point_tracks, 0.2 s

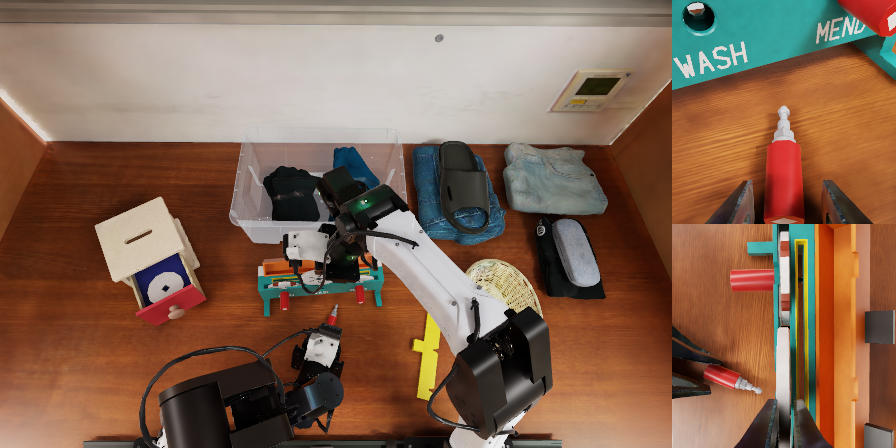R -29 87 702, -39 47 79, -8 -88 48, 6. L -15 231 789, 27 -57 78, 95 28 -13, 32. Camera 820, 1 -47 -88
0: (347.2, 242.8, 0.608)
1: (321.5, 275.9, 0.696)
2: (320.6, 263.4, 0.709)
10: (310.8, 381.7, 0.696)
11: (340.5, 335.1, 0.785)
12: (317.5, 327.5, 0.792)

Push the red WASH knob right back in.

0: (348.8, 242.5, 0.608)
1: (322.6, 274.4, 0.697)
2: (321.9, 264.7, 0.707)
10: (311.0, 381.4, 0.696)
11: (339.9, 334.7, 0.786)
12: (318.4, 327.6, 0.792)
